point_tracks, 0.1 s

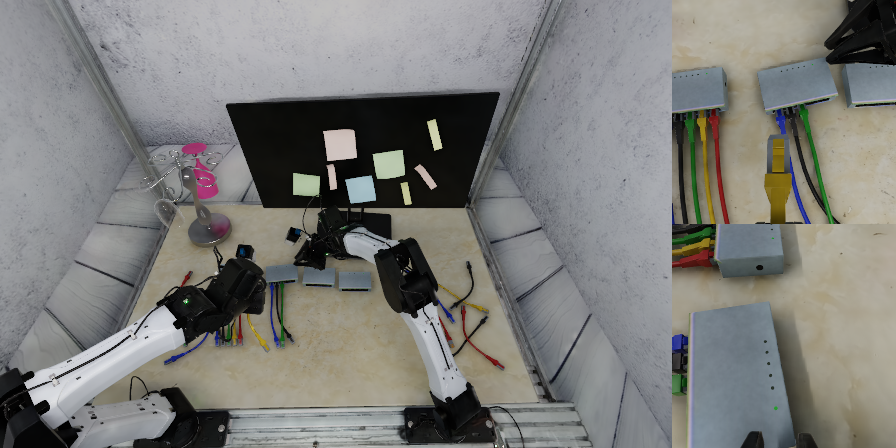R -118 114 1006, -78 39 50, 6 -74 67, 14. L -205 159 790, 7 -3 100, 99 8 -7, 6. Camera 877, -1 -67 -74
0: (327.7, 246.8, 0.947)
1: (297.7, 264.8, 0.995)
2: (299.2, 255.8, 1.018)
10: (233.8, 301.8, 0.670)
11: (257.7, 289.2, 0.789)
12: (247.6, 288.2, 0.791)

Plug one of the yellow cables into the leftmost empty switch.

0: (327.7, 246.8, 0.947)
1: (297.7, 264.7, 0.995)
2: (299.2, 255.9, 1.018)
10: (250.1, 308.1, 0.660)
11: (266.9, 291.6, 0.780)
12: (258.7, 291.6, 0.780)
